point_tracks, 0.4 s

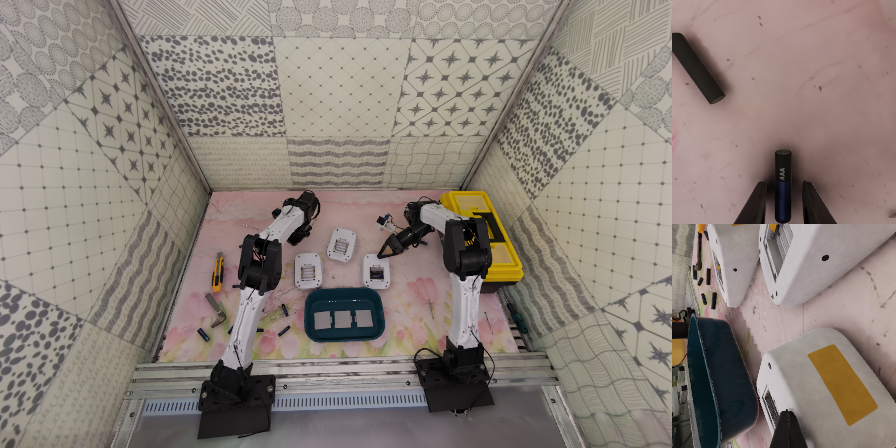R 161 112 971, -75 59 30, 41 7 91, 0. L -168 60 1066, -31 41 86, 62 -60 51, 25. Camera 902, 2 -61 -80
0: (409.0, 236.2, 0.935)
1: (380.2, 255.5, 0.962)
2: (381.7, 255.3, 0.980)
10: (299.1, 227.1, 0.963)
11: (297.3, 235.6, 1.078)
12: (289.2, 242.9, 1.055)

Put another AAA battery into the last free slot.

0: (408.5, 236.8, 0.941)
1: (380.6, 256.6, 0.970)
2: (382.2, 256.3, 0.988)
10: (299.3, 228.1, 0.967)
11: (295.2, 238.8, 1.075)
12: (291.7, 242.0, 1.065)
